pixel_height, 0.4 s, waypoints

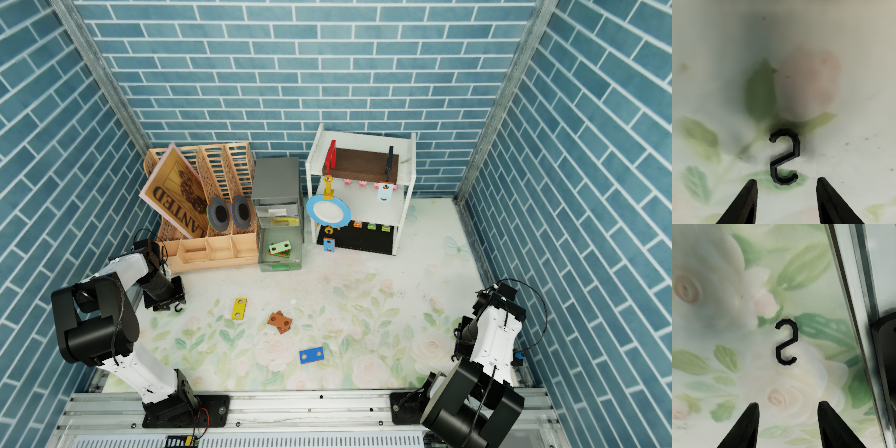R 334 824 252, -1 100 0, -40 -1 -92, 43. L -481 867 400, -1 100 2, 90 0 44, 43. Camera 894, 0 77 64, 100 -1 0

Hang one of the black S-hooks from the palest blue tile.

R462350070500500500499 L178308013499500500499
